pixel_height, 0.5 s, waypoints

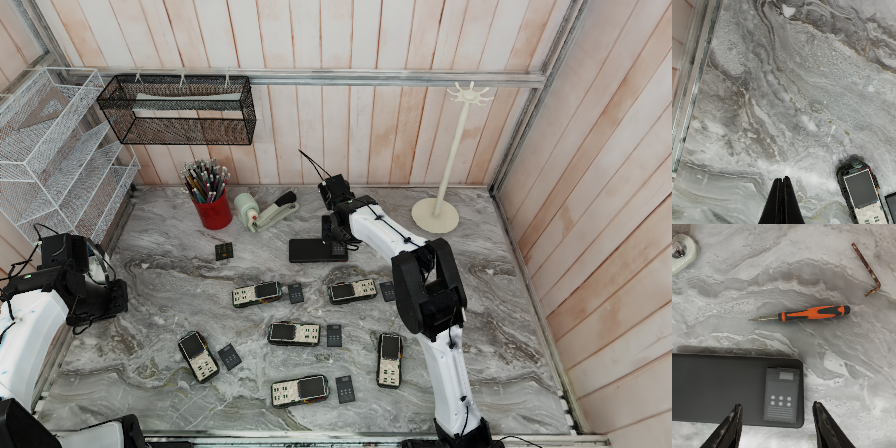R 11 794 624, -8 88 47, 100 6 6, 52. L -459 729 379, -11 93 35, 95 0 30, 0. Camera 870, 0 77 64, 100 0 0

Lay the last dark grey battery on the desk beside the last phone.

R338245035484505493500 L115307140
